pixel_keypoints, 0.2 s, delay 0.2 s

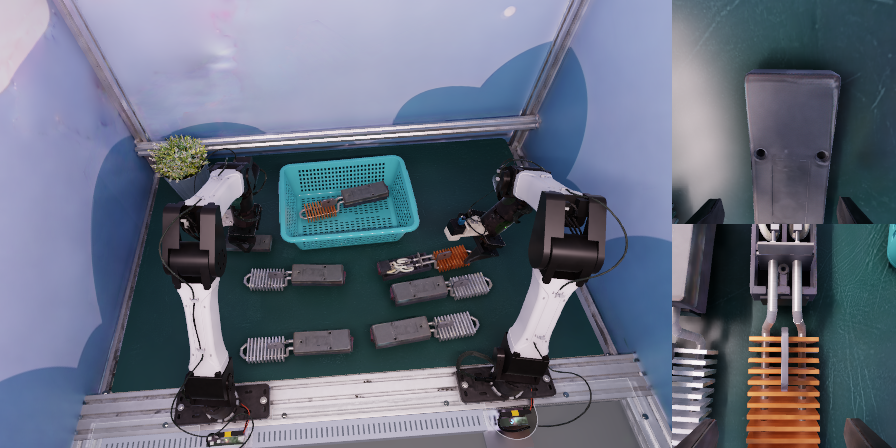R 320 59 1012, -48 59 65, -25 -80 55, 74. L -236 40 1077, -7 60 79, 3 -79 61, 66. Camera 936, -3 -57 -82

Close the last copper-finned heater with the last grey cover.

R660493500634560498617511502 L394454444412476453399520452
